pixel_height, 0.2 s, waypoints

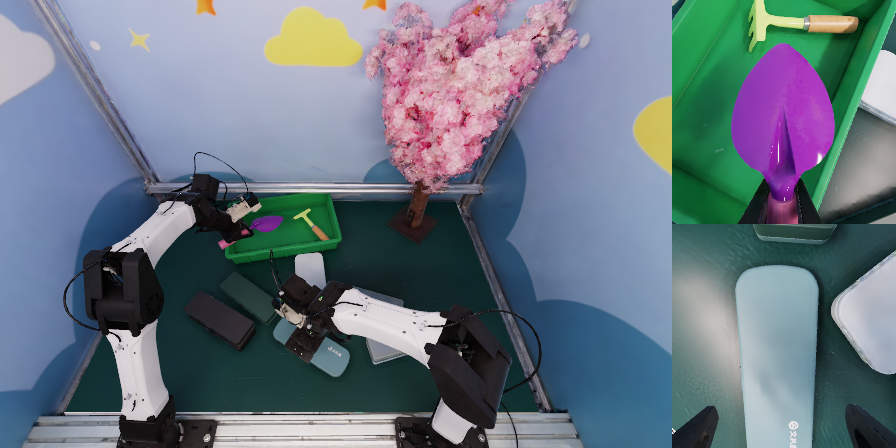R -55 734 262, -20 97 13, 52 0 85, 91. L -258 693 557, 47 82 33, 61 -2 -79, 17. Camera 808, 1 76 65, 100 -1 0

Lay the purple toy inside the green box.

R310334074500500500501 L260231103500514497483
